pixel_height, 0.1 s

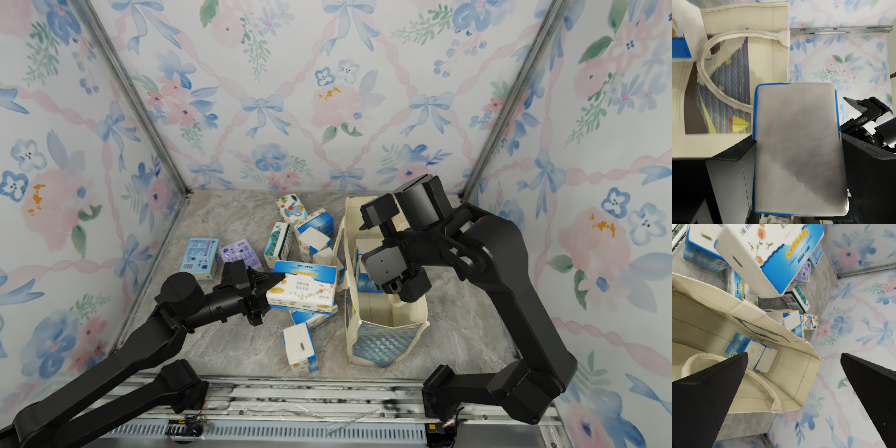R 79 470 325, -45 75 49, -43 -66 62, 86. L -106 563 295, 92 5 38, 5 -100 1, 50. Camera 867, 1 77 63, 100 -1 0

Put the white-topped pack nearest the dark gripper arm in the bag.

R374251402502493502500 L286284312497504489459
